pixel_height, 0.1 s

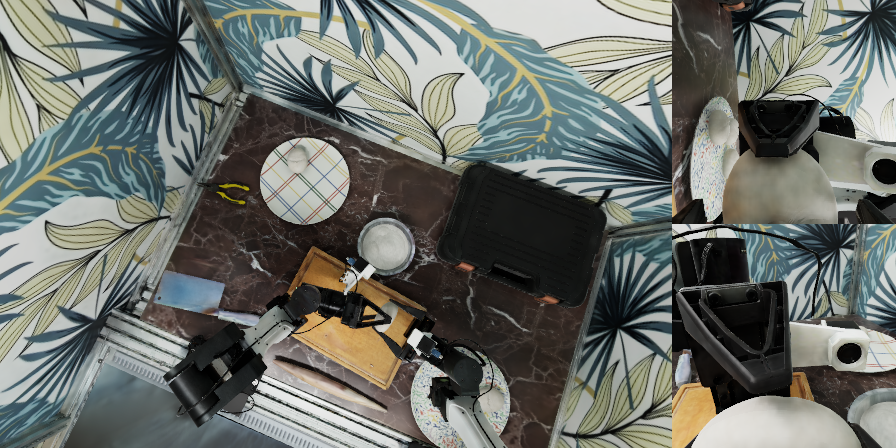R 114 759 -94, -82 0 57, 57 0 82, 67. L 105 757 -93, 97 -1 -25, -1 -100 -1, 83. Camera 909, 0 99 15, 100 0 0

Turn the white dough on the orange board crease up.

R386317150500500500489 L384316152498500501501
